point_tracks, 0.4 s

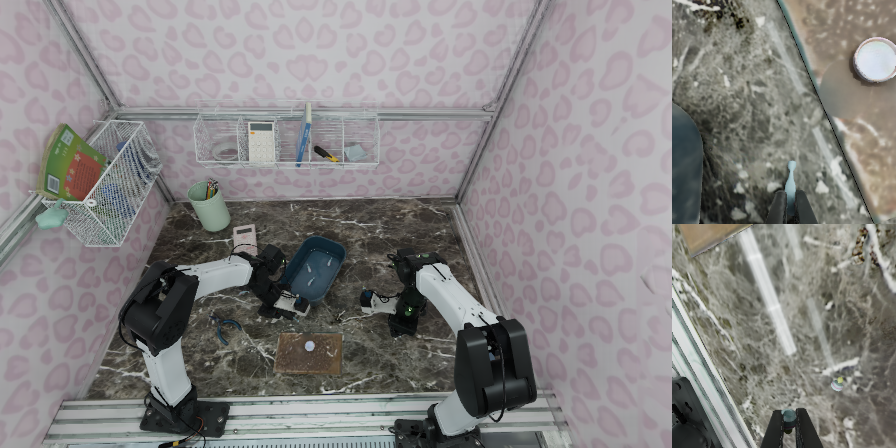R 154 282 793, -20 79 58, 33 -51 80, 9. L -135 271 898, 45 71 54, -39 70 -60, 8. Camera 877, 0 -64 -76
0: (410.4, 302.5, 0.723)
1: (393.8, 336.3, 0.781)
2: (395.9, 327.5, 0.805)
10: (267.2, 291.7, 0.834)
11: (288.3, 319.9, 0.890)
12: (292.7, 311.6, 0.907)

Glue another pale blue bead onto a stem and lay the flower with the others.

0: (407.8, 301.2, 0.718)
1: (391.7, 333.9, 0.780)
2: (393.2, 327.8, 0.796)
10: (265.9, 288.8, 0.794)
11: (288.2, 316.1, 0.857)
12: (291.4, 309.8, 0.869)
